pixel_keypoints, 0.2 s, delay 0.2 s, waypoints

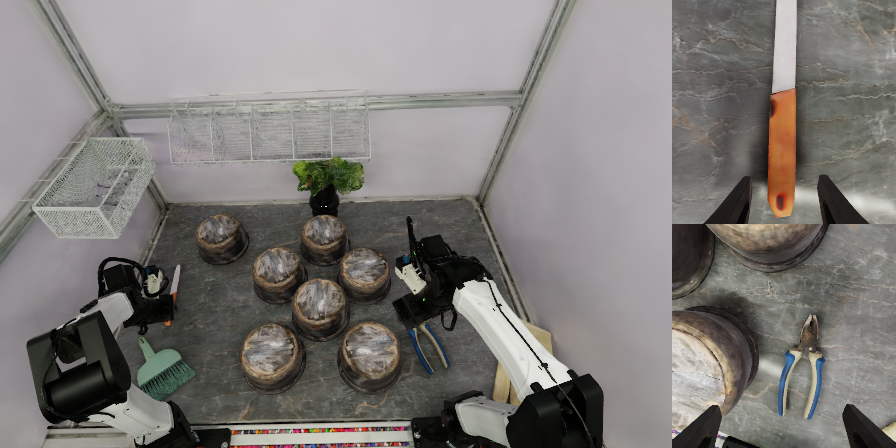R 191 207 808, -12 48 87, 90 -33 30, 87. L -472 242 946, -1 28 96, 98 -17 6, 48. Camera 893, -2 -65 -76

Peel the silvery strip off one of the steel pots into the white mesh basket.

R582620496544658487574623502 L310621428347614441318621438
